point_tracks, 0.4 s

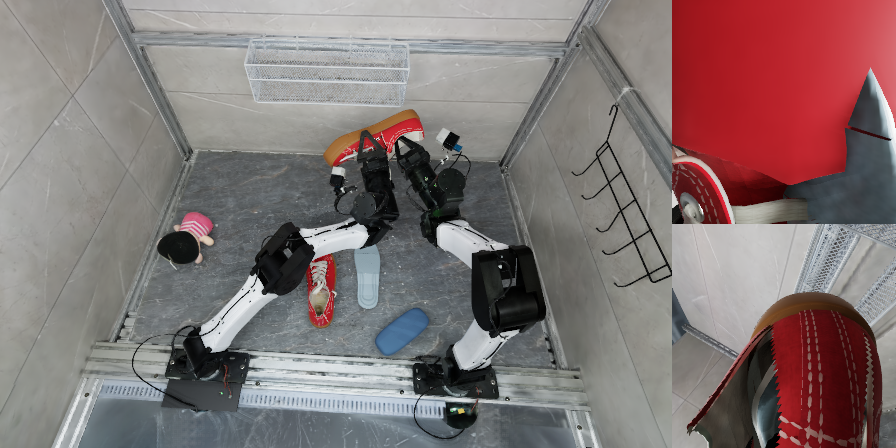R 150 -204 843, -48 -85 21, 22 11 97, 5. L 79 -202 874, -23 -95 19, -20 -15 -97, 86. Camera 938, 0 -56 -83
0: (424.9, 180.4, 0.818)
1: (398.0, 137.4, 0.831)
2: (398.5, 140.9, 0.855)
10: (380.0, 188.0, 0.851)
11: (365.4, 134.7, 0.823)
12: (369.9, 150.5, 0.925)

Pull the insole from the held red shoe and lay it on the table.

0: (425.5, 179.0, 0.800)
1: (398.8, 138.0, 0.834)
2: (399.8, 142.7, 0.855)
10: (380.0, 188.4, 0.853)
11: (366.5, 138.4, 0.844)
12: (369.4, 148.0, 0.907)
